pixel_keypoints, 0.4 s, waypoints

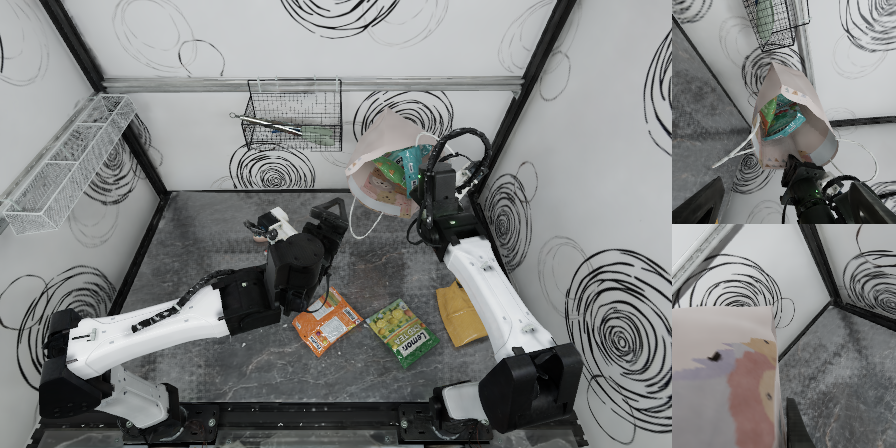R 236 -80 769, 30 -41 86, 68 72 10, 4. L -7 -6 631, 33 -63 70, 25 -66 -71, 88. Camera 879, 0 -64 -77

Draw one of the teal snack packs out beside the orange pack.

R594453484601405457606412457 L502549467527448471520510466
